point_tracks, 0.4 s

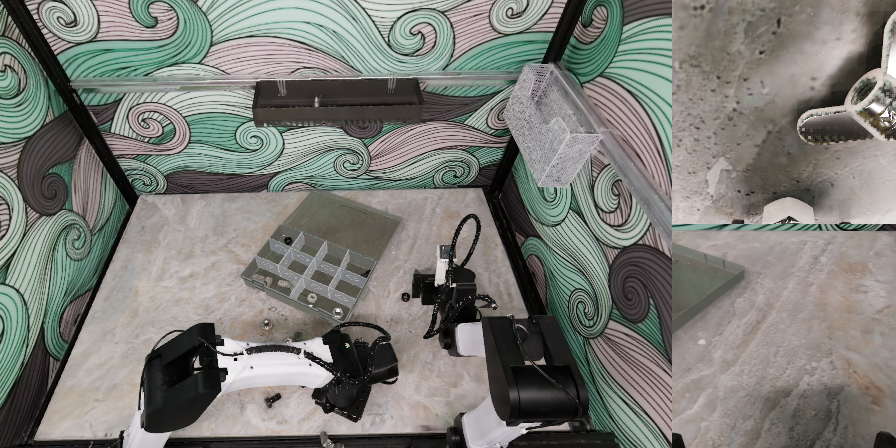R 245 120 949, 1 -40 92, 100 -2 -2, 93. L 12 379 811, 2 65 76, 92 28 -27, 47. Camera 881, -2 -65 -76
0: (448.9, 301.5, 0.839)
1: (413.2, 273.4, 0.950)
2: (459.4, 272.7, 0.948)
10: (341.2, 386.3, 0.720)
11: (356.8, 412.1, 0.802)
12: (327.3, 398.9, 0.820)

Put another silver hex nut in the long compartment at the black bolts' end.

10: (341.6, 385.8, 0.719)
11: (346.6, 407.0, 0.808)
12: (337.8, 403.0, 0.813)
